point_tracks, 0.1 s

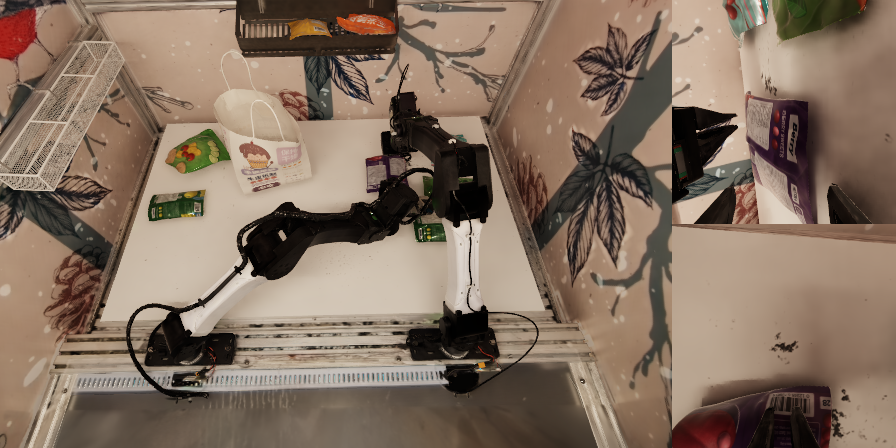R 176 -237 1073, -5 -5 100, 99 -11 5, 13. L 162 -99 1008, 20 -55 81, -2 82 57, 60. Camera 855, -2 -52 -85
0: (402.8, 139.4, 0.953)
1: (387.9, 147.5, 1.072)
2: (398.5, 146.5, 1.074)
10: (388.9, 211.3, 0.911)
11: (390.8, 201.5, 1.031)
12: (393.9, 177.2, 0.986)

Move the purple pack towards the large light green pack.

0: (400.2, 146.5, 0.979)
1: (386.6, 155.5, 1.099)
2: (396.7, 154.5, 1.100)
10: (388.9, 211.3, 0.911)
11: (390.8, 201.6, 1.031)
12: (393.9, 177.2, 0.986)
